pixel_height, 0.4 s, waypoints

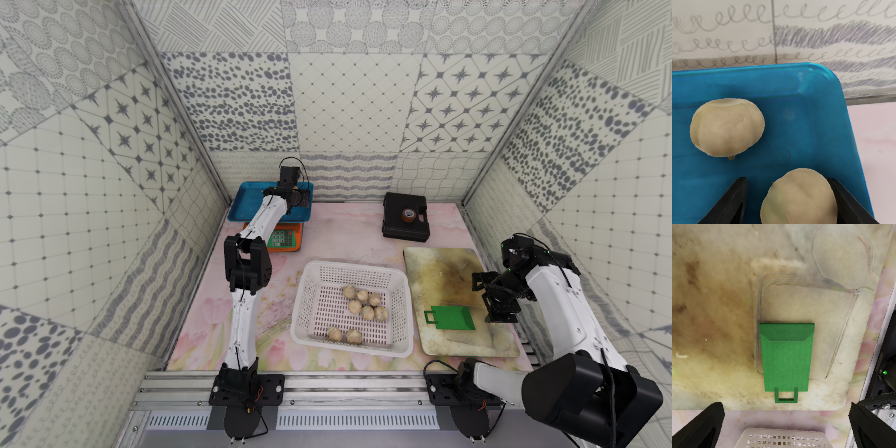R 431 654 236, 0 100 0, -1 0 -100, 90. L -150 661 680, 7 71 70, 100 0 -10, 58. Camera 799, 0 77 63, 100 0 0

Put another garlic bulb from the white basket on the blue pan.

R483304145500500500501 L299195146506497499501
